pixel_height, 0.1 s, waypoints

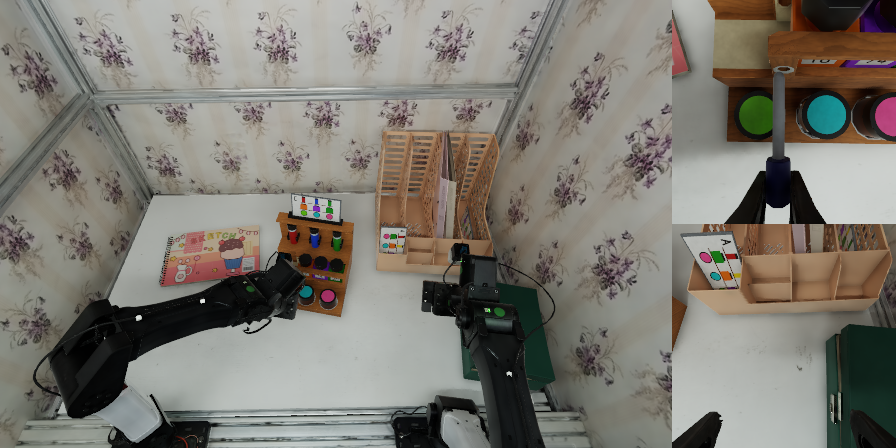R 250 696 382, 5 78 62, 100 1 -8, 88. L -135 789 416, 9 86 50, 98 1 -19, 15. Camera 873, 0 76 65, 100 0 0

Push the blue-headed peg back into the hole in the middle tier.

R448293178500500500501 L286298081500500500485
